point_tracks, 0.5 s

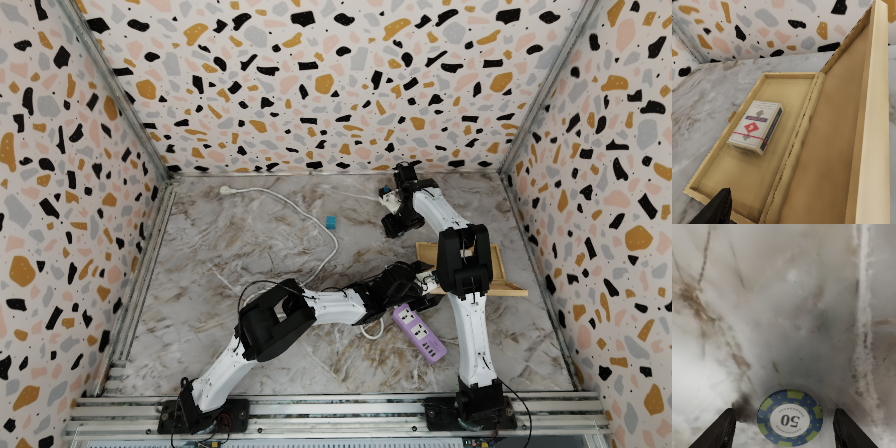R 188 17 1139, -10 41 91, 86 -42 28, 64. L 258 148 964, 83 -13 54, 33 89 -30, 72. Camera 964, -1 -57 -82
0: (407.9, 212.5, 1.030)
1: (385.9, 235.4, 1.127)
2: (408.5, 223.8, 1.151)
10: (401.3, 291.6, 0.899)
11: (442.8, 297.9, 0.950)
12: (428.2, 264.6, 0.977)

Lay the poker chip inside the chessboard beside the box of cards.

0: (408.2, 212.5, 1.030)
1: (388.4, 234.2, 1.130)
2: (406.3, 224.9, 1.149)
